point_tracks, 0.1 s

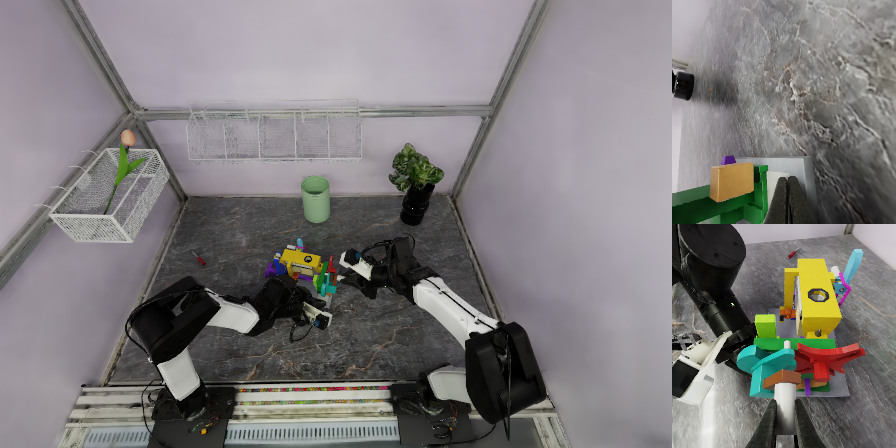R 27 155 807, -84 15 52, 24 -76 60, 14. L -45 249 899, 74 9 67, -24 96 13, 0. Camera 878, 0 -63 -77
0: (384.9, 276.4, 0.745)
1: (344.1, 284.2, 0.797)
2: (346.7, 273.5, 0.818)
10: (289.1, 307.2, 0.819)
11: (320.8, 306.2, 0.900)
12: (322.3, 300.4, 0.898)

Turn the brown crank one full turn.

0: (384.3, 282.4, 0.732)
1: (343.1, 289.4, 0.785)
2: (345.4, 280.5, 0.803)
10: (288.0, 309.0, 0.822)
11: (318.5, 309.0, 0.906)
12: (320.1, 303.0, 0.904)
